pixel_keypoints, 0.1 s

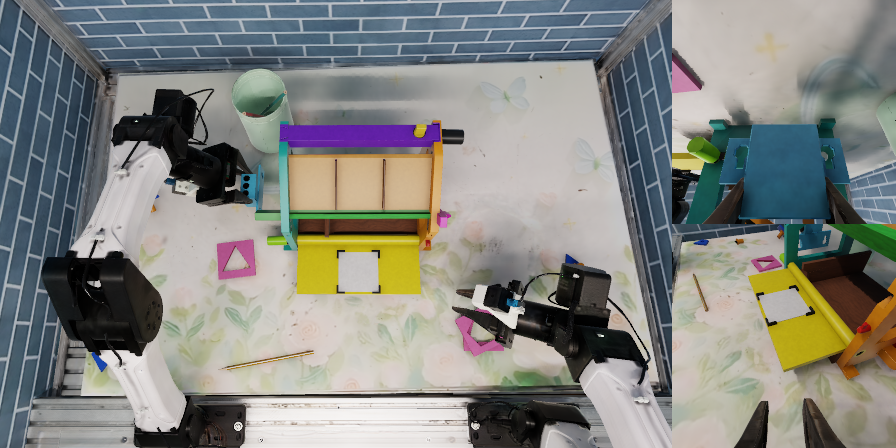R 221 136 741, -82 -15 54, 33 -91 24, 24. L -173 -71 820, 54 22 81, 1 -97 25, 50. Camera 868, -2 -26 -97

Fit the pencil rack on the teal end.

R700645500623634500629598500 L377410509424432502424451515
